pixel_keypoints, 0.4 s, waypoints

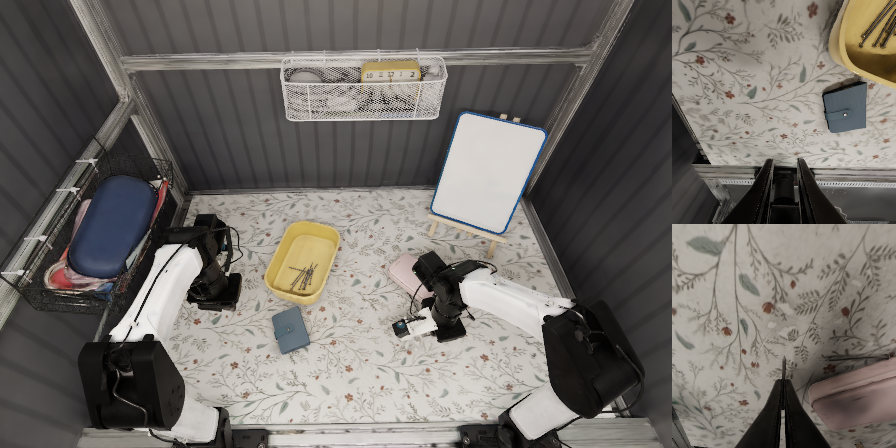R 244 262 863, 3 64 77, -23 -74 63, 2. L -250 187 808, 3 64 77, 100 -2 -2, 23. Camera 890, -2 -62 -78

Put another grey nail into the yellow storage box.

R613618464603657472601648467 L375582499402622500380623499
